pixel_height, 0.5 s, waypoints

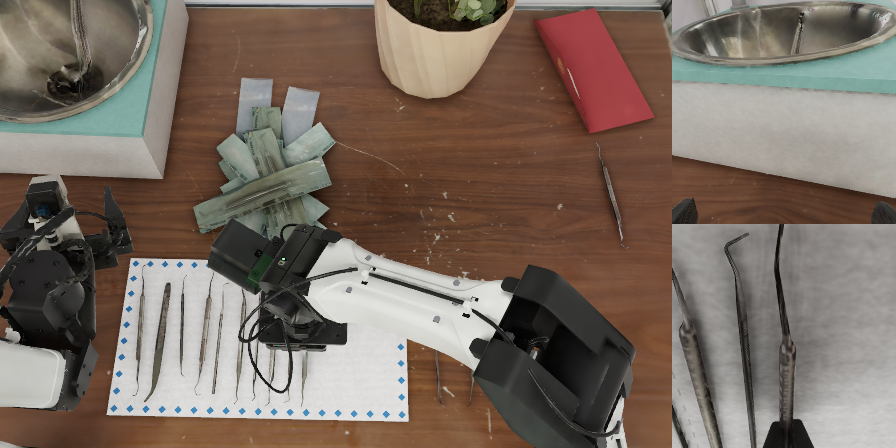R -29 823 198, -1 100 -2, 100 1 -2, 6. L -331 753 354, -23 21 95, 97 10 21, 92. Camera 850, 1 92 40, 100 -1 0

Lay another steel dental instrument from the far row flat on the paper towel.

R307336026502500499494 L069202097
